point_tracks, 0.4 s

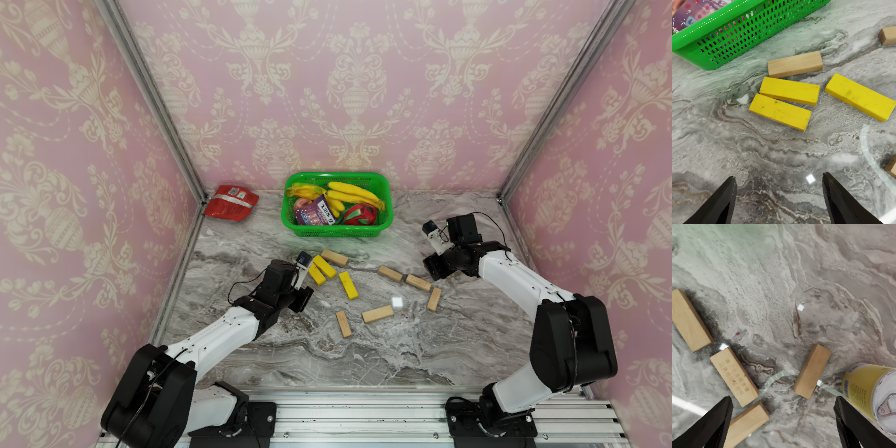R 297 107 924, -8 16 98, 86 -49 16, 76. L -103 166 889, 26 -10 96, 85 49 -18, 62. Camera 897, 0 -62 -78
0: (457.1, 258.5, 0.806)
1: (424.6, 269.3, 0.917)
2: (451.4, 252.5, 0.932)
10: (280.8, 296.8, 0.774)
11: (311.5, 290.9, 0.882)
12: (287.2, 275.6, 0.897)

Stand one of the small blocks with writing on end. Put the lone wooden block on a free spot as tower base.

0: (445.4, 252.6, 0.814)
1: (421.8, 273.4, 0.915)
2: (440.8, 256.0, 0.935)
10: (299.5, 295.7, 0.767)
11: (330.1, 298.9, 0.867)
12: (309.2, 279.0, 0.892)
